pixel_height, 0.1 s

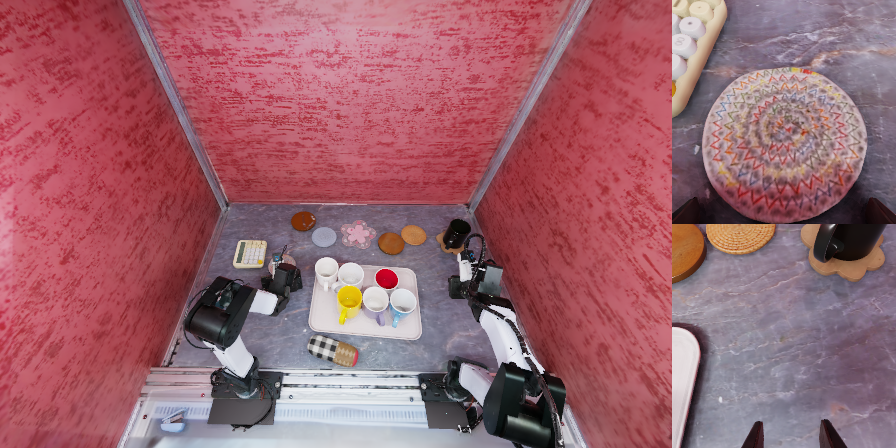R 399 817 438, 1 72 70, 100 0 -2, 32. L -207 914 509, -16 64 75, 98 1 20, 95. Camera 928, 0 76 64, 100 0 0

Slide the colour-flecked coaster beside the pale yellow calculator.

R456281111500500500499 L282278007500499501500
